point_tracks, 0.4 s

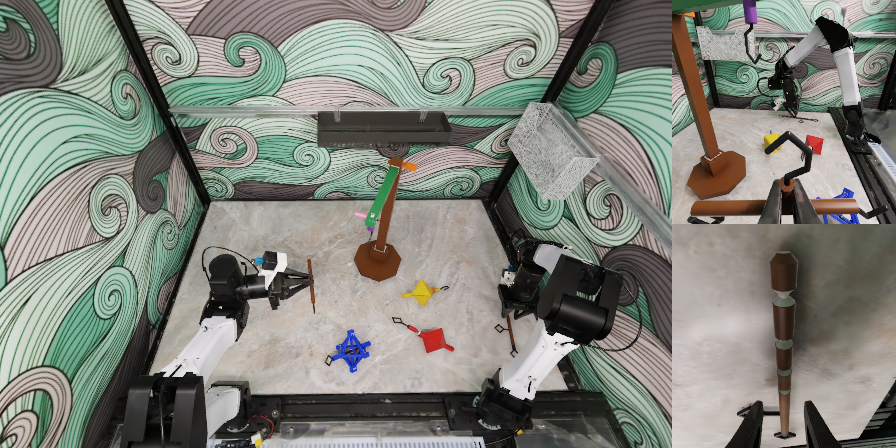R 513 268 898, 0 82 57, 98 10 -15, 30. L -65 131 714, 99 -10 10, 14 75 -64, 10. Camera 876, 1 -65 -76
0: (524.3, 286.1, 0.830)
1: (501.1, 313.7, 0.902)
2: (519.3, 316.2, 0.895)
10: (256.2, 286.2, 0.702)
11: (308.8, 285.6, 0.704)
12: (307.7, 274.4, 0.724)

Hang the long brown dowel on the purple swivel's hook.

0: (522.8, 290.4, 0.838)
1: (499.7, 318.1, 0.907)
2: (517.8, 320.8, 0.900)
10: (256.2, 286.2, 0.702)
11: (308.6, 283.7, 0.708)
12: (307.9, 276.2, 0.720)
